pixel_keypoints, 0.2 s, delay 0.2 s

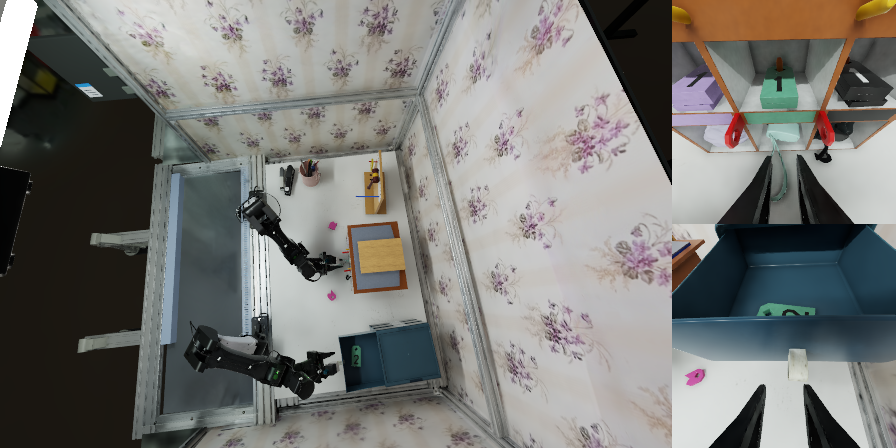R -14 517 1021, 80 1 60, 16 96 -23, 35. L 18 179 1213, 94 3 35, 7 96 -27, 23. Camera 1279, 0 -27 -96

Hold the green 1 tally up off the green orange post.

R467727403493694426496727421 L469558458497567446496544452
